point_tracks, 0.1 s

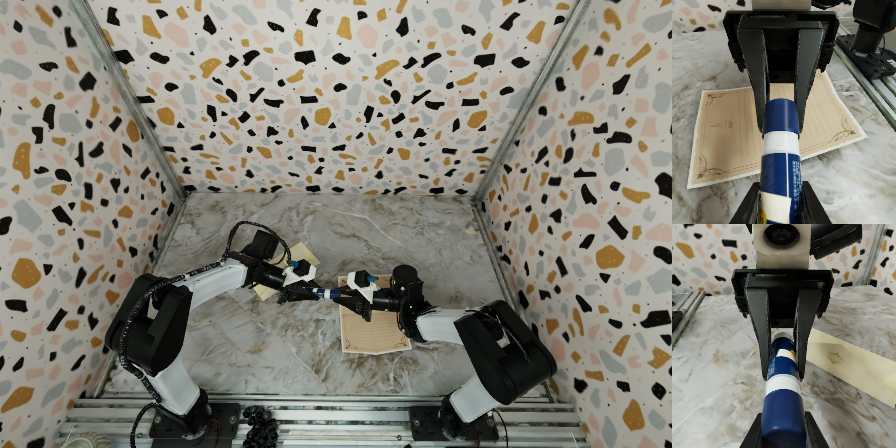R 6 187 797, -97 -3 24, 18 -76 62, 23. L -53 182 807, 90 38 21, -17 75 -63, 25. Camera 871, 1 -63 -78
0: (384.6, 299.6, 0.768)
1: (336.9, 303.0, 0.783)
2: (339.8, 288.0, 0.810)
10: (273.4, 277.0, 0.782)
11: (314.2, 300.2, 0.793)
12: (317.8, 285.2, 0.821)

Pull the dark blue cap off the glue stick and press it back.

0: (380.4, 299.2, 0.770)
1: (333.8, 298.1, 0.792)
2: (335.3, 291.2, 0.805)
10: (276.6, 277.0, 0.779)
11: (318.6, 295.8, 0.798)
12: (320.1, 289.0, 0.810)
